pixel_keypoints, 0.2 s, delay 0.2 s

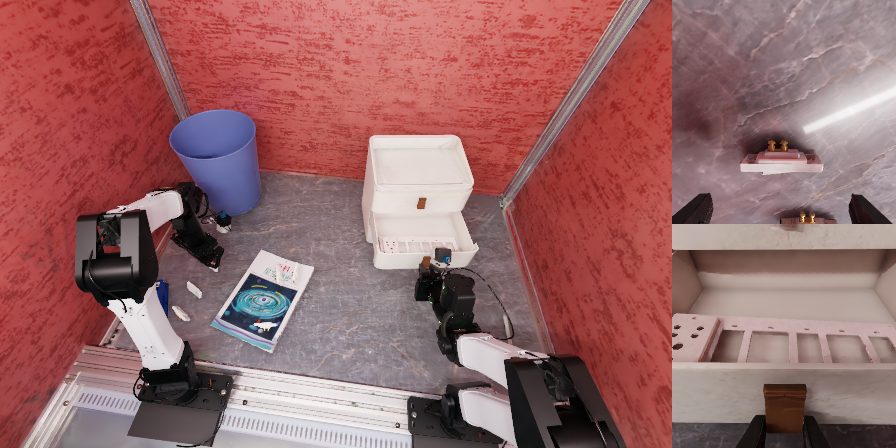R 242 118 821, -5 -51 86, 100 -2 5, 20. L -379 97 892, -2 63 77, 83 45 -34, 79. Camera 821, 2 -62 -78

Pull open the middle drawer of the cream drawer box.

R605612497579563495601562496 L358516510382564510361542507
